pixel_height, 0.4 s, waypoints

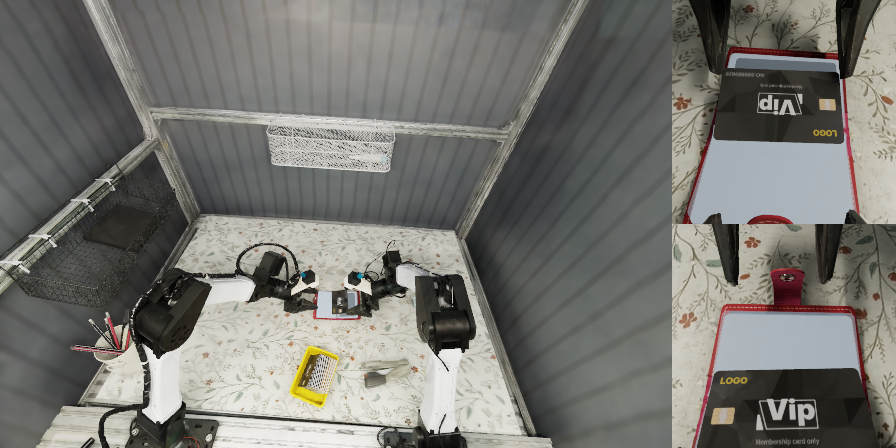R 67 804 450, -84 55 -2, -2 0 100, 84. L -50 795 443, 85 53 3, 6 -3 -100, 55. Camera 843, 2 71 70, 100 -3 0

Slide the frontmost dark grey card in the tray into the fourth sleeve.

R349300039498500501498 L313301037502502496501
